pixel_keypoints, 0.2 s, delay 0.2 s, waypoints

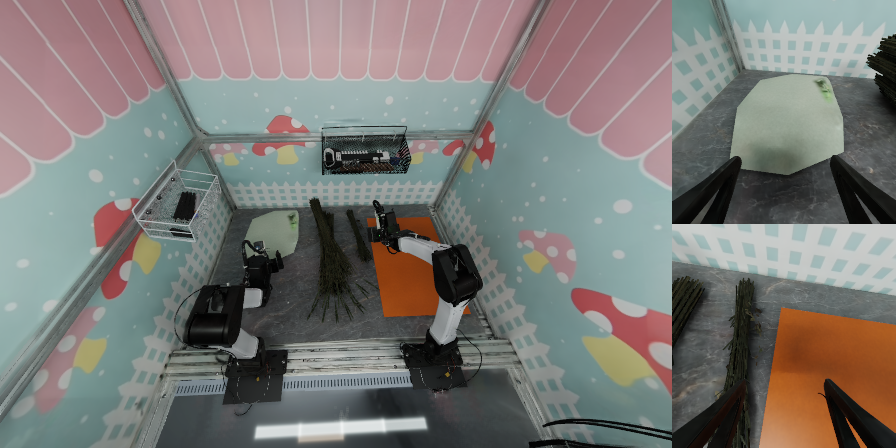R 197 32 1005, -7 -11 99, 99 -16 5, 80. L -300 135 928, -19 -45 87, 98 -16 13, 93. Camera 884, 2 -65 -76

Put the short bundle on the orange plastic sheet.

R538502524523507520540503523
